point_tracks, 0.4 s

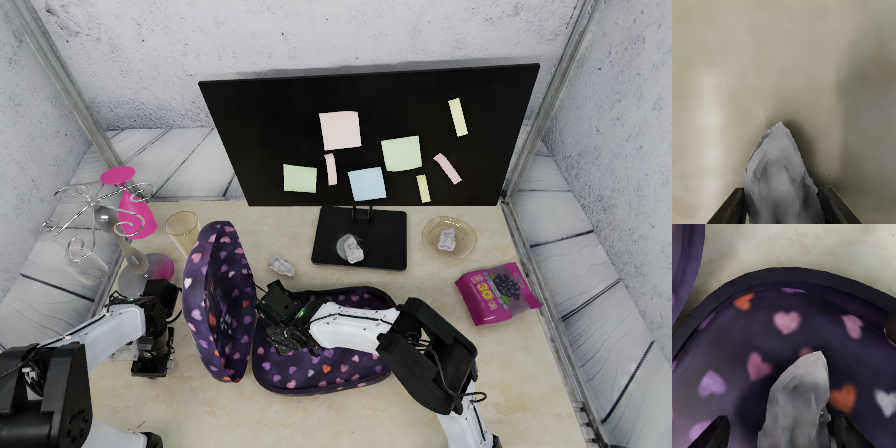R -101 249 920, -21 27 94, 86 -42 31, 64. L -409 318 887, -29 63 72, -7 -76 64, 44. Camera 888, -3 -65 -76
0: (299.0, 329.6, 0.807)
1: (276.7, 339.3, 0.907)
2: (308.5, 321.4, 0.933)
10: (152.6, 342.4, 0.800)
11: (158.3, 350.8, 0.907)
12: (151.8, 379.0, 0.866)

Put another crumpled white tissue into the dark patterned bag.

0: (298.2, 328.4, 0.805)
1: (275.4, 337.8, 0.905)
2: (307.5, 319.9, 0.932)
10: (152.6, 342.1, 0.800)
11: (158.2, 351.0, 0.906)
12: (152.0, 377.9, 0.867)
